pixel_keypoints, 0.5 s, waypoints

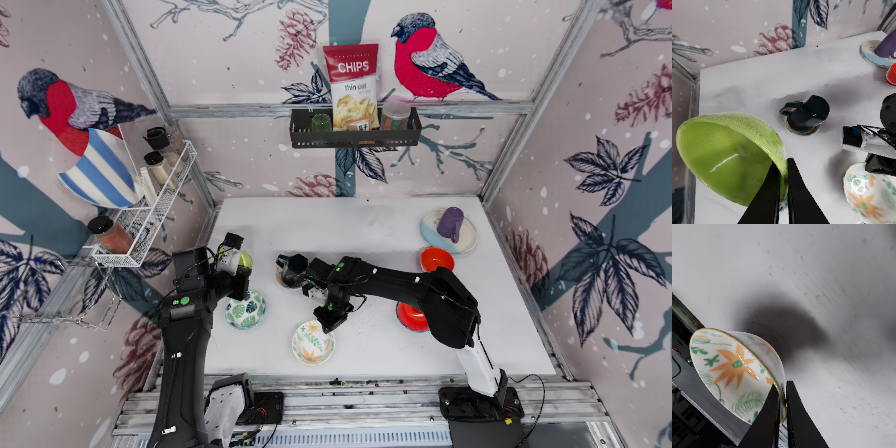R -24 301 830, -24 81 54, 65 -28 70, 5. L -235 124 749, 26 -13 96, 95 24 -22, 5. Camera 881, -1 -65 -76

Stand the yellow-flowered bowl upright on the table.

R521588482507634487510629480 L380594500414572501407570499
